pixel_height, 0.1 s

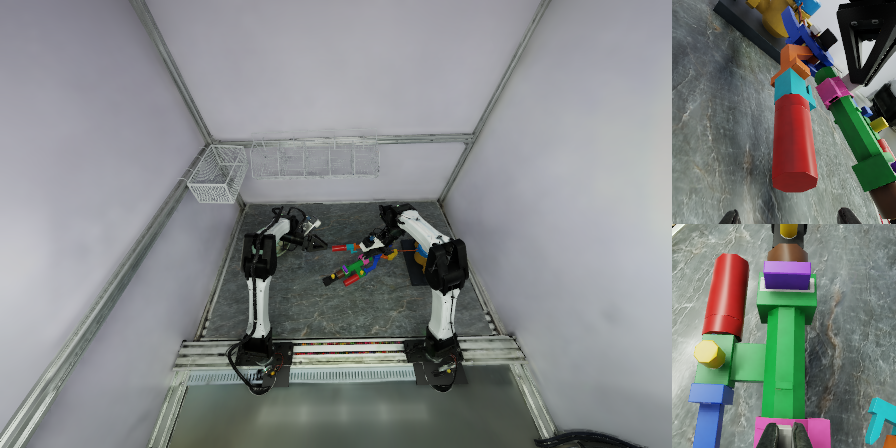R 112 740 421, -67 67 -33, -50 -7 87, 8. L -62 777 495, 96 23 -18, 2 -68 -73, 43. Camera 889, -1 78 62, 100 1 0

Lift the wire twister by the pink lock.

R366256149500500500492 L324246115499501500501
